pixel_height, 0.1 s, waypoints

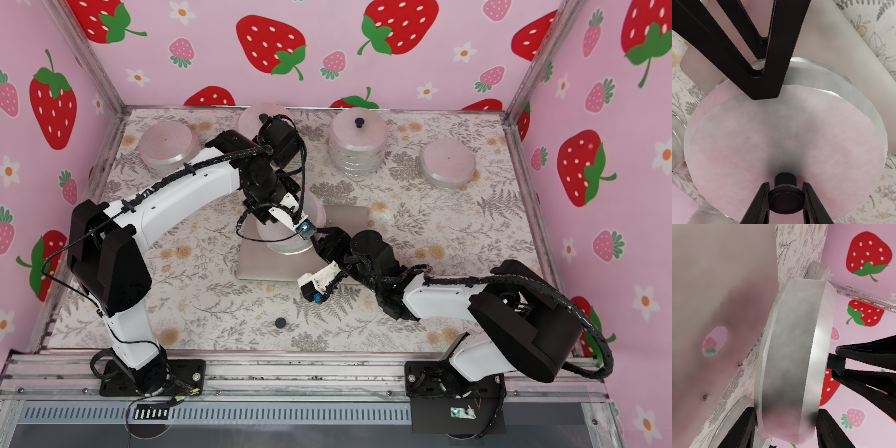R -25 773 411, -67 34 66, -42 -91 5, 42. L -96 740 455, 19 97 16, -71 25 -66, 23. Camera 891, 1 87 50, 100 -2 0

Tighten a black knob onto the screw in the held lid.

R318238118500500500486 L284211159507535507493
